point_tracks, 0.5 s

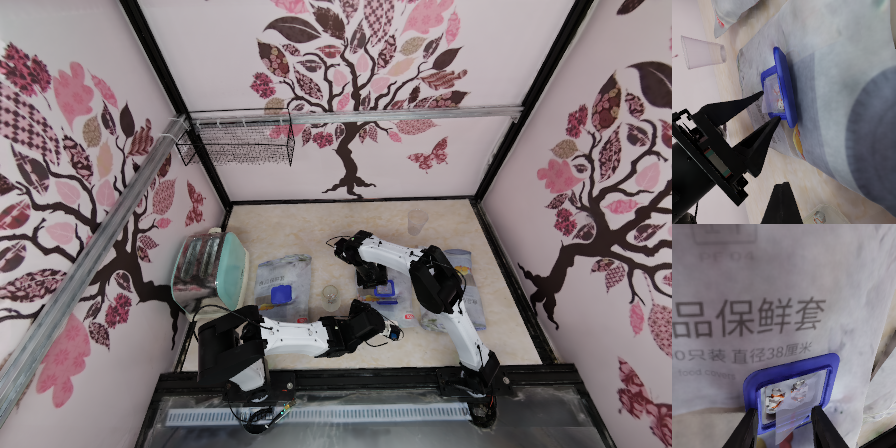R 151 212 944, 42 58 70, 91 -28 -31, 36. L 97 257 842, 37 -20 91, -17 94 28, 0. Camera 914, -3 -64 -77
0: (367.8, 268.9, 0.860)
1: (371.8, 286.4, 0.953)
2: (387.1, 283.0, 0.935)
10: (355.3, 327.5, 0.734)
11: (366.6, 309.2, 0.845)
12: (367.9, 303.7, 0.840)

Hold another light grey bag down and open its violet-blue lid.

0: (367.4, 268.9, 0.859)
1: (371.3, 286.7, 0.952)
2: (386.7, 283.3, 0.935)
10: (355.3, 327.5, 0.734)
11: (366.6, 309.3, 0.845)
12: (367.9, 303.7, 0.840)
